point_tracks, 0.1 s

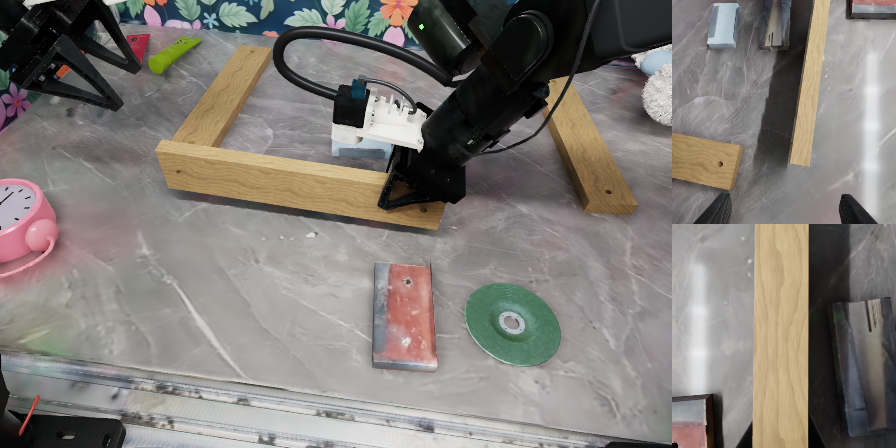R 60 -34 514, -49 48 73, 17 -77 62, 19. L -224 -148 467, 62 50 60, -1 78 -63, 63. Camera 419, 2 -68 -73
0: (462.9, 126.3, 0.427)
1: (387.7, 206.7, 0.502)
2: (391.0, 181.7, 0.526)
10: (-7.8, -15.8, 0.394)
11: (104.9, 104.4, 0.441)
12: (130.3, 57.4, 0.493)

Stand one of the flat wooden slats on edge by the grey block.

0: (460.3, 148.8, 0.439)
1: (391.4, 224.0, 0.516)
2: (393.0, 211.8, 0.530)
10: (33.0, 26.9, 0.424)
11: (123.5, 141.3, 0.455)
12: (158.2, 97.4, 0.510)
